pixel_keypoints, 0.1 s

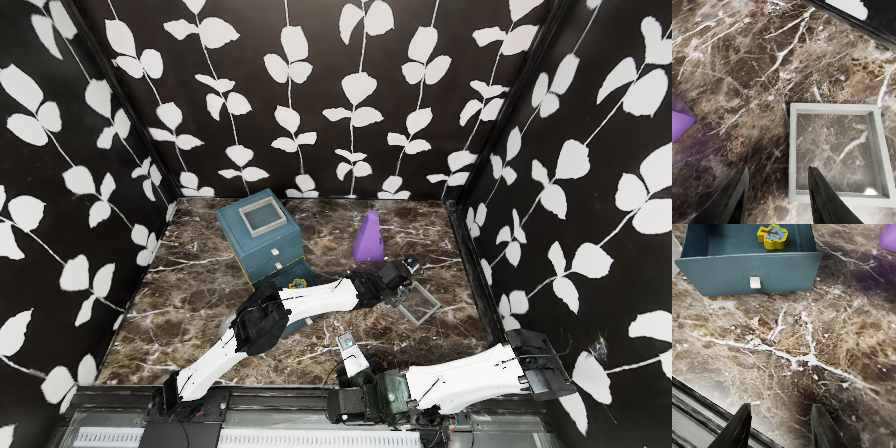R 30 348 756, -32 -5 95, 89 -35 28, 44. L 194 188 918, 52 7 85, 66 60 -45, 44. Camera 904, 2 -64 -77

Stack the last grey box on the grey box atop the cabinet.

R532746500 L550599497571603497559584494
